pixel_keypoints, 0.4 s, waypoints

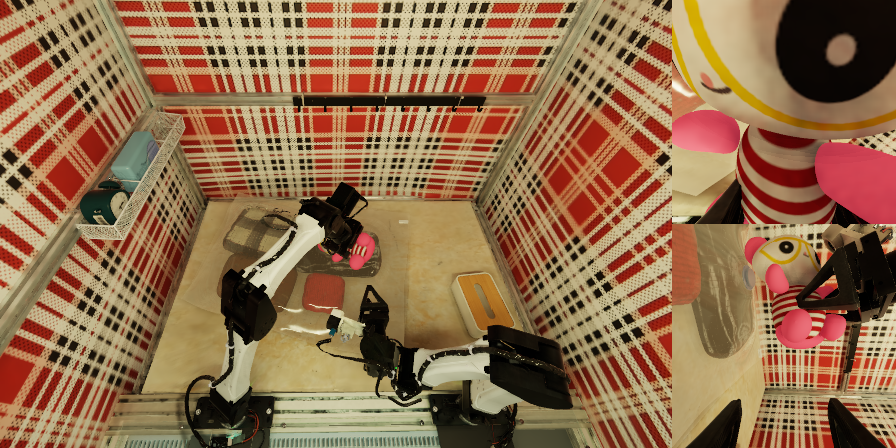R 89 195 794, -5 -72 69, 4 -69 -72, 61. L 47 59 868, 36 35 87, 47 -87 16, 53. Camera 912, 1 -63 -78

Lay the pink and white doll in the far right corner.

R532667501524611501529587489 L503509503524516500513543503
